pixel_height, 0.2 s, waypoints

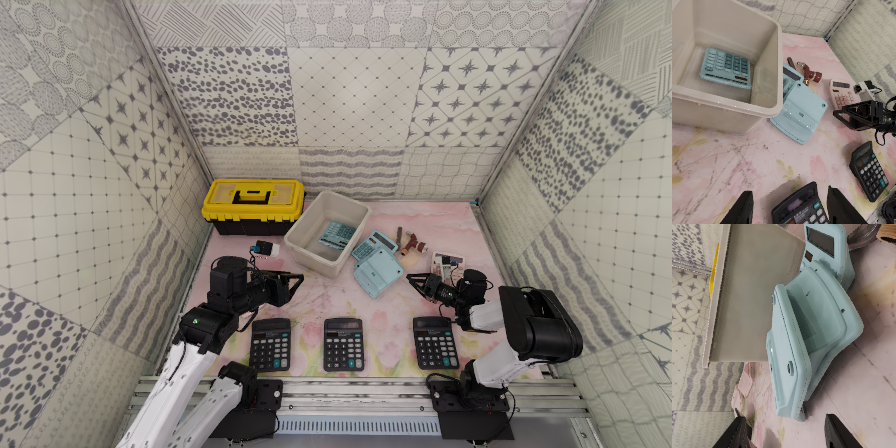R 248 801 424, -79 24 57, 37 92 12, 48. L -112 624 337, 63 46 63, 77 -46 -44, 46. Camera 883, 0 77 64, 100 0 0

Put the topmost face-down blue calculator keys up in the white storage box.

R412280081500500500501 L293275266504500498501
